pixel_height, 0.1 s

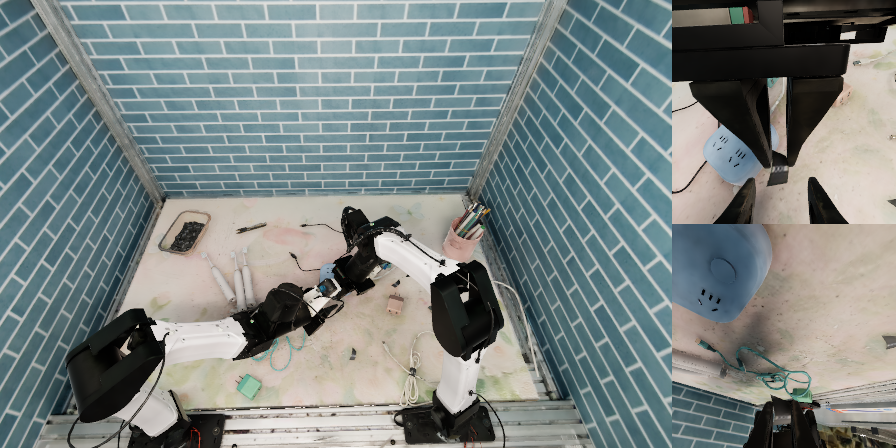R 7 771 418, -45 88 -15, 58 16 -80, 13. L -17 772 397, 66 48 57, 56 19 -81, 38. Camera 881, 0 76 65, 100 0 0

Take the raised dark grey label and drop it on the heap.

R338293112500500501487 L330299112501498499499
